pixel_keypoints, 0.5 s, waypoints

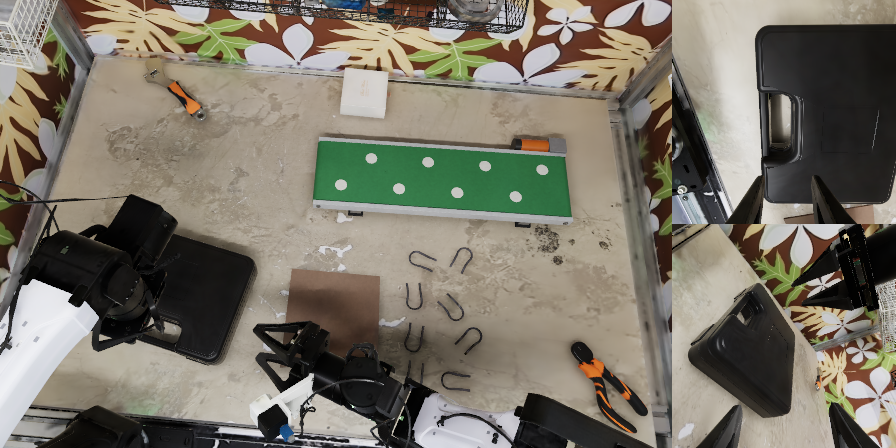R -103 176 724, -89 -31 32, 6 -80 -60, 62. L -286 123 721, -20 32 93, 30 -88 37, 34. Camera 875, 1 -37 -93

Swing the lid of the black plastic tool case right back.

R500731498426707493423656496 L287602500311602499296651502
